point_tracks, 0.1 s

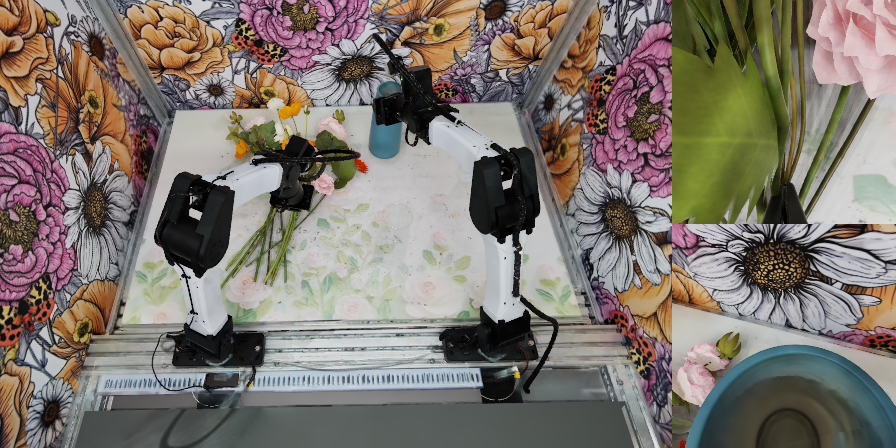R 140 -321 984, -27 -44 86, 94 -30 14, 79. L -102 -48 998, 8 28 96, 98 17 -13, 3. Camera 888, -2 -48 -88
0: (408.8, 110.5, 0.881)
1: (371.5, 107.3, 0.976)
2: (406.0, 97.8, 0.991)
10: (289.2, 189.7, 0.883)
11: (302.1, 206.7, 0.997)
12: (293.9, 205.3, 0.999)

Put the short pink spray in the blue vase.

0: (408.1, 113.2, 0.886)
1: (376.5, 107.3, 0.984)
2: (400.8, 100.8, 0.993)
10: (289.2, 189.7, 0.883)
11: (301.6, 206.7, 0.997)
12: (294.4, 205.4, 0.999)
